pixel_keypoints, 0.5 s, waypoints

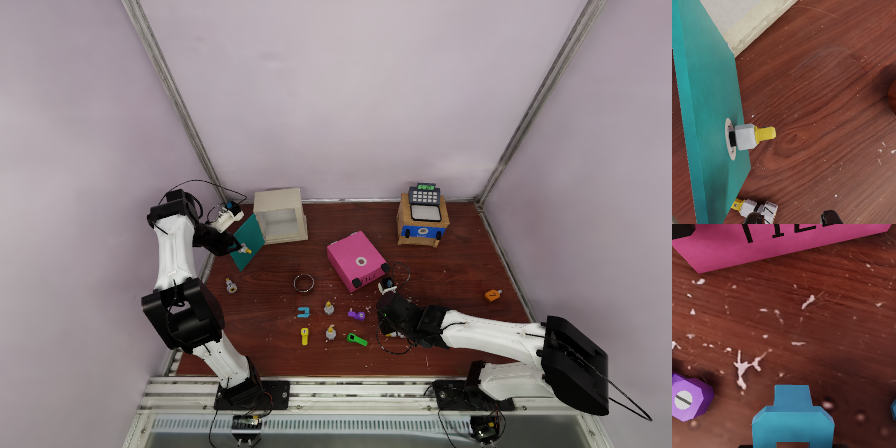R 154 273 832, -21 9 97, 95 -20 23, 32. L -316 63 818, 33 28 90, 81 40 -42, 27. Camera 873, -2 -64 -77

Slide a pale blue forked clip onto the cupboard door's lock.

R578619445538608410542603413 L400518416439544399432523418
